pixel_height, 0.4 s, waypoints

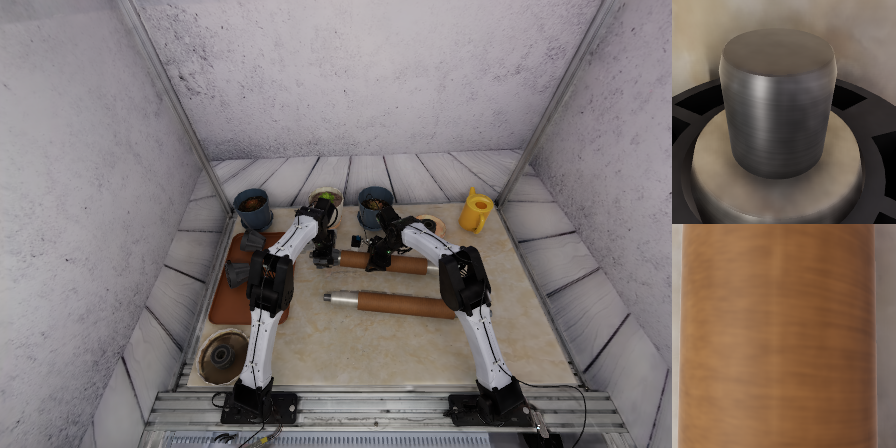R 74 887 572, -50 86 5, 13 2 99, 60. L -64 862 588, 20 97 11, 10 -14 99, 78. Camera 924, -4 76 65, 100 5 0

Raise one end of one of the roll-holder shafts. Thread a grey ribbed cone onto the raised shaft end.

R365261040500501502459 L334256061497501493484
